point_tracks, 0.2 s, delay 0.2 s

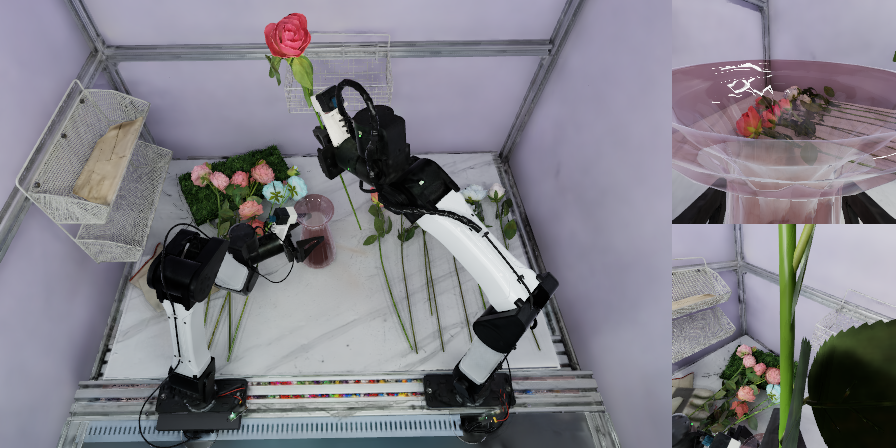R -31 -168 745, -60 -48 64, 77 -58 28, 0. L -59 11 1022, 90 -37 24, 44 74 -51, 74. Camera 994, -1 -56 -83
0: (361.0, 158.1, 0.669)
1: (315.2, 136.3, 0.742)
2: (323.7, 130.7, 0.748)
10: (268.4, 246.2, 0.994)
11: (320.4, 242.3, 0.998)
12: (305.4, 214.8, 1.046)

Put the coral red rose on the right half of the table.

0: (379.3, 164.5, 0.694)
1: (338.3, 149.5, 0.782)
2: (346.6, 144.9, 0.788)
10: (268.4, 246.2, 0.994)
11: (319.8, 241.1, 1.000)
12: (306.0, 215.8, 1.044)
